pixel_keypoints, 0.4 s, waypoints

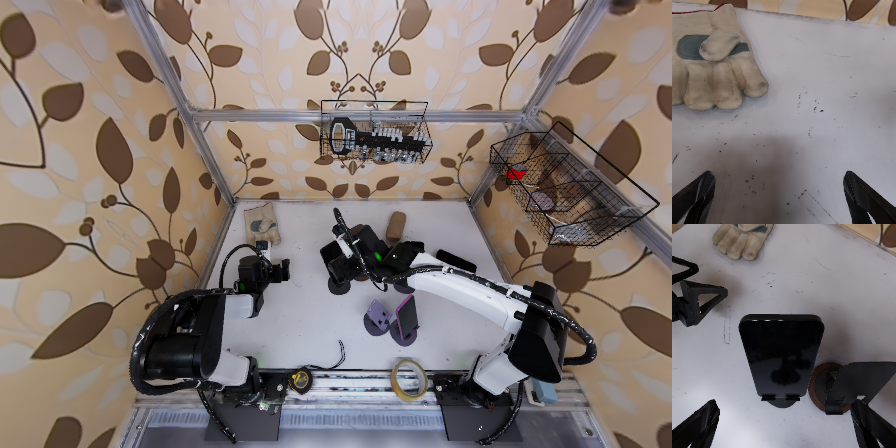R 24 106 710, -42 7 90, 78 -48 40, 92. L -221 138 846, 11 -30 95, 99 -4 -13, 93. Camera 802, 0 -64 -77

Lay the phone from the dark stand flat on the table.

R528555489489564485521531492 L426583500
